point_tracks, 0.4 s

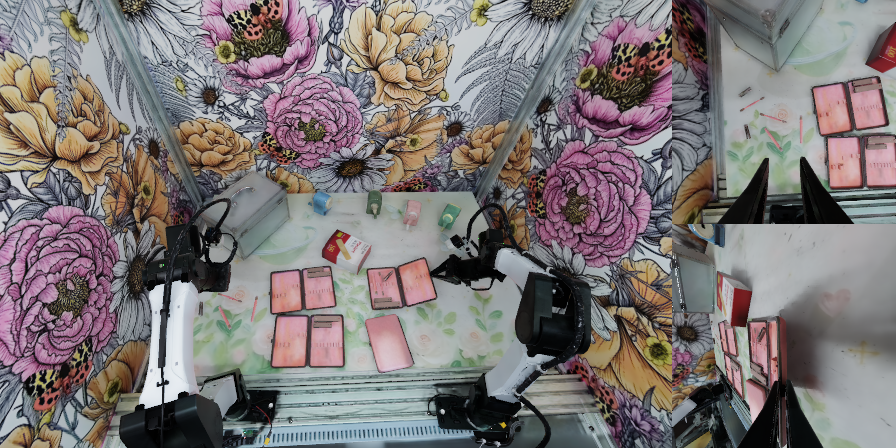R 309 156 930, -67 24 70, 72 45 54, 7. L -298 138 765, -1 21 98, 100 4 0, 30. Camera 885, 2 -64 -76
0: (473.5, 268.6, 0.847)
1: (432.8, 272.5, 0.923)
2: (437.4, 275.6, 0.937)
10: (199.3, 275.9, 0.648)
11: (229.5, 278.2, 0.765)
12: (209.8, 277.4, 0.765)

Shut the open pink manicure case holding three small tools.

0: (467.3, 258.6, 0.786)
1: (439.8, 269.3, 0.892)
2: (446.3, 270.9, 0.895)
10: (199.4, 276.0, 0.648)
11: (229.4, 278.3, 0.765)
12: (210.1, 277.5, 0.765)
